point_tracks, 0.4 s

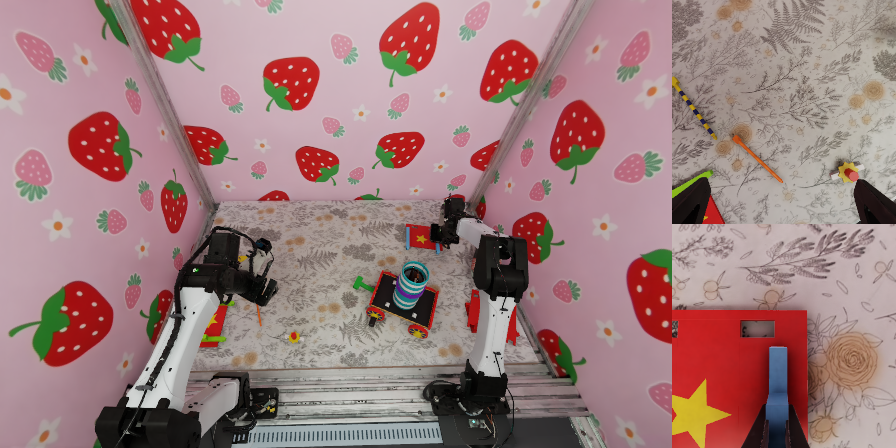R 405 55 1081, 8 22 97, 99 13 -11, 12. L -208 163 753, 23 24 94, 88 36 -31, 95. Camera 863, 1 -67 -74
0: (448.0, 231.9, 0.965)
1: (434.1, 237.2, 1.083)
2: (442.4, 238.4, 1.080)
10: (235.2, 281.2, 0.640)
11: (277.4, 292.2, 0.735)
12: (244.3, 274.4, 0.771)

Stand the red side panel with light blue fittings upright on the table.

0: (450.7, 226.4, 0.943)
1: (437.9, 232.9, 1.060)
2: (443.2, 233.6, 1.058)
10: (235.2, 281.2, 0.640)
11: (277.5, 292.3, 0.735)
12: (244.2, 274.4, 0.771)
